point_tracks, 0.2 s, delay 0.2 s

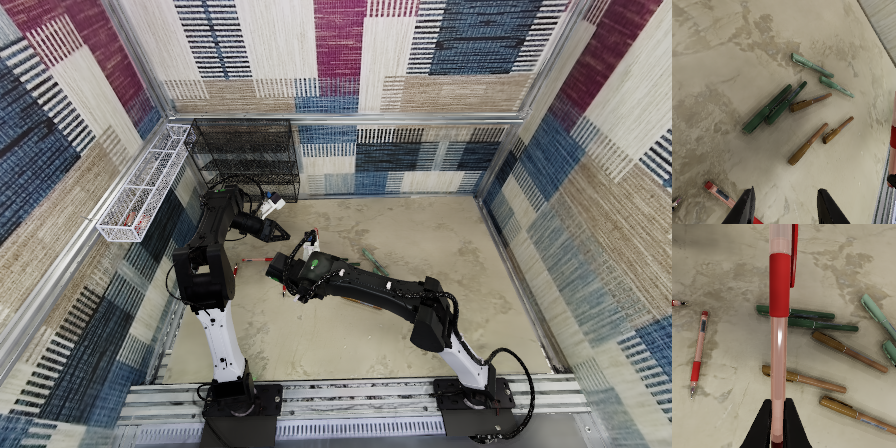R -56 131 823, 4 -5 100, 100 -7 -4, 8. L -167 37 896, 77 33 55, 54 13 -83, 39. Camera 888, -1 -63 -78
0: (311.5, 279.3, 0.703)
1: (311.9, 269.4, 0.823)
2: (321.4, 268.8, 0.822)
10: (247.7, 223.2, 0.830)
11: (287.0, 237.3, 0.871)
12: (279.8, 234.3, 0.920)

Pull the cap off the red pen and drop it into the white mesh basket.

0: (312.6, 277.3, 0.678)
1: (312.8, 265.2, 0.797)
2: (319.9, 264.8, 0.797)
10: (251.8, 218.5, 0.780)
11: (297.1, 222.2, 0.792)
12: (292.5, 226.1, 0.847)
